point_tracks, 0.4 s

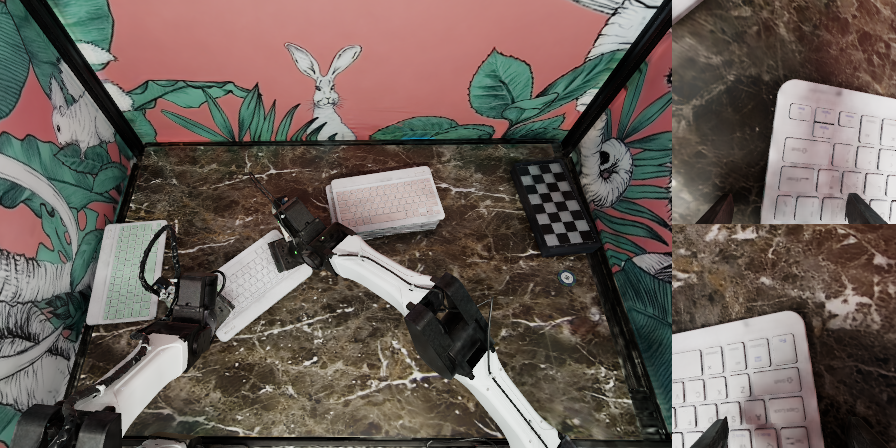R -111 60 927, -44 11 89, 83 -34 45, 67. L -275 189 862, -20 3 98, 64 -76 15, 66. Camera 865, -2 -48 -88
0: (307.3, 247.3, 0.820)
1: (270.6, 257.3, 0.908)
2: (303.8, 243.5, 0.947)
10: (199.7, 324.8, 0.744)
11: (220.8, 296.7, 0.868)
12: (193.1, 328.6, 0.855)

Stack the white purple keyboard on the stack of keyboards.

0: (307.0, 256.0, 0.832)
1: (273.2, 268.4, 0.922)
2: (306.1, 254.4, 0.959)
10: (204.5, 324.7, 0.752)
11: (227.0, 298.7, 0.876)
12: (199.5, 330.2, 0.863)
